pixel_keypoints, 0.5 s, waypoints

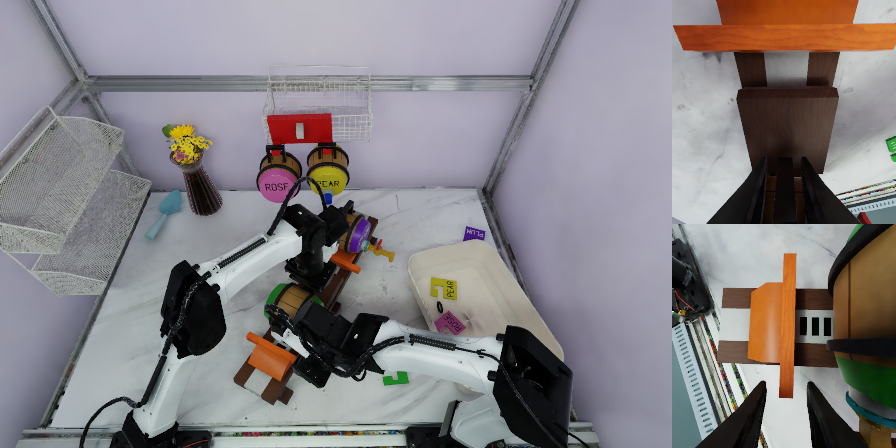R -68 292 776, -48 45 75, 45 -61 65, 38. L -56 148 890, 1 59 80, 88 38 -29, 34. Camera 884, 0 -64 -77

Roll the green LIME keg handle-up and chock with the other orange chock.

R492693516459724518472692512 L474553506489599503467584505
